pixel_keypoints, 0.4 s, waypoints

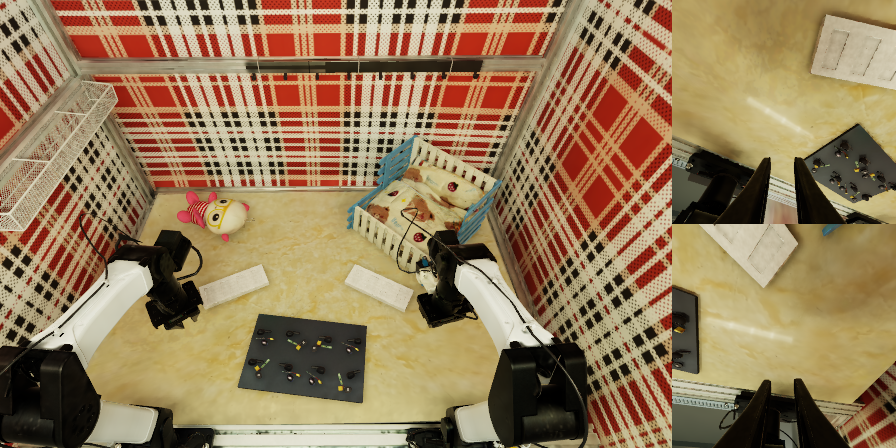R 230 221 815, 1 65 76, 96 -21 17, 22. L -340 220 815, 0 64 77, 82 -43 36, 23. Camera 885, 0 -64 -77

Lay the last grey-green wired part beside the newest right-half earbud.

R613604497592645499607640498 L333605500360637499344650502
